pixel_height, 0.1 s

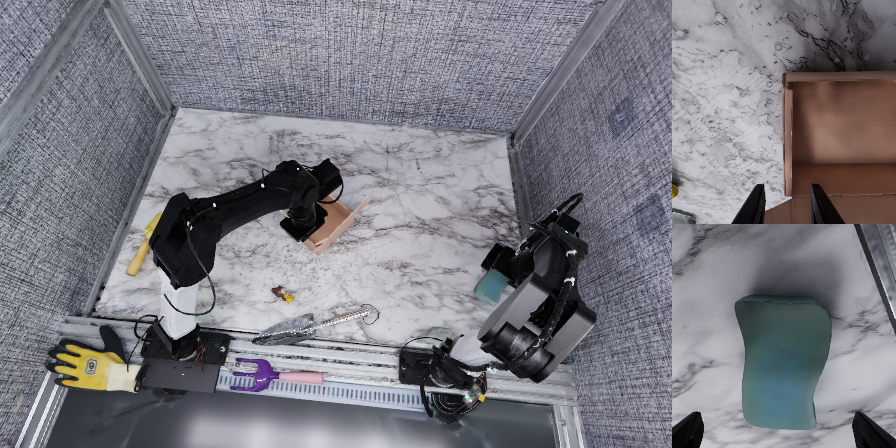R 423 844 289, -1 100 8, 79 6 -61, 91. L -63 835 404, 1 100 1, 69 -2 73, 29. Camera 915, 1 89 46, 100 -2 0

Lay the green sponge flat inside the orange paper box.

R499280043502507499502 L306234080500500500501
